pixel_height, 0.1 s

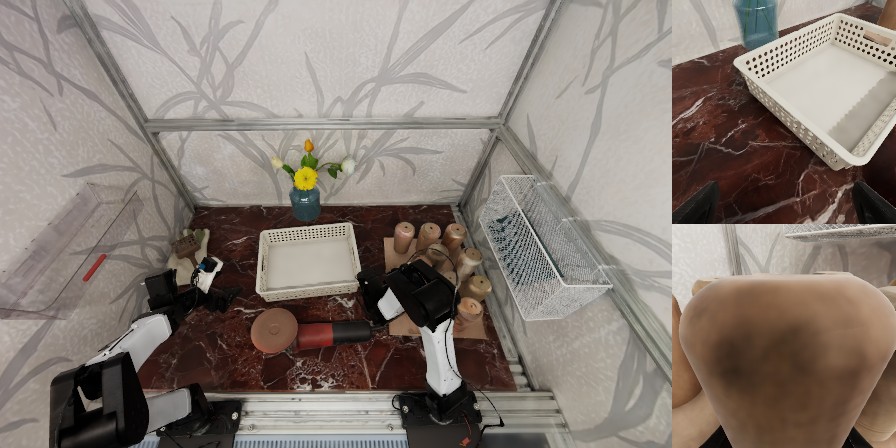R 251 816 458, 83 6 55, 55 0 -84, 57. L -334 751 408, 53 48 70, 80 -1 -59, 95. Camera 878, -1 76 65, 100 1 0

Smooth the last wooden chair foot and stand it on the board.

R414280049498500499460 L228282127500500500501
